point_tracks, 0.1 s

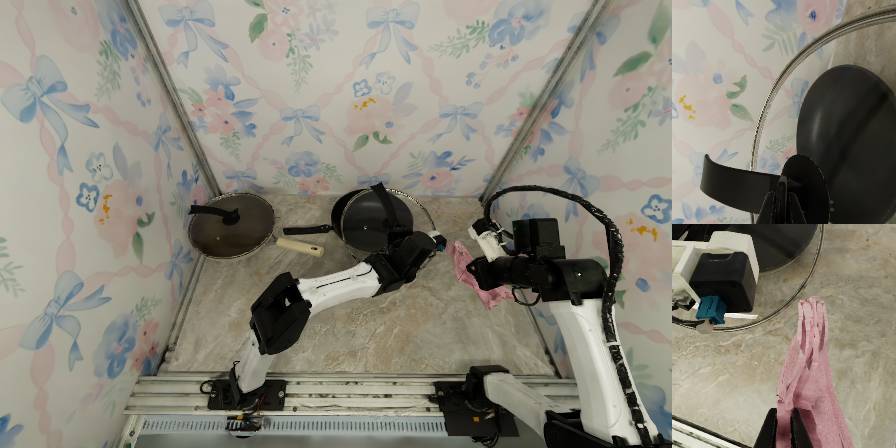R 336 107 682, -20 10 97, 94 -25 22, 9. L 183 11 809, 13 -57 81, 14 82 56, 7. Camera 882, 1 -63 -77
0: (513.4, 271.0, 0.565)
1: (468.3, 269.4, 0.679)
2: (477.9, 266.1, 0.685)
10: (401.6, 255.2, 0.712)
11: (399.1, 231.5, 0.816)
12: (398.9, 224.1, 0.801)

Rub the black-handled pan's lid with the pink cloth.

0: (513.3, 270.9, 0.566)
1: (469.8, 269.2, 0.680)
2: (476.6, 266.9, 0.685)
10: (396.8, 237.6, 0.717)
11: (395.6, 217.3, 0.822)
12: (395.0, 211.4, 0.812)
